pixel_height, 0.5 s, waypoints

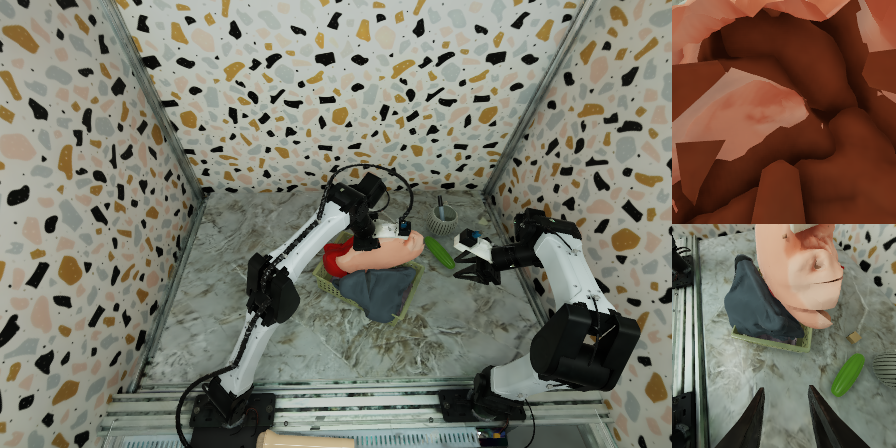R 321 673 412, -68 71 20, 29 1 96, 44. L 117 694 497, 42 90 12, -8 17 -98, 12. Camera 875, 0 77 64, 100 0 0

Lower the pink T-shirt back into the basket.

R459267202500501499501 L368249174499503506488
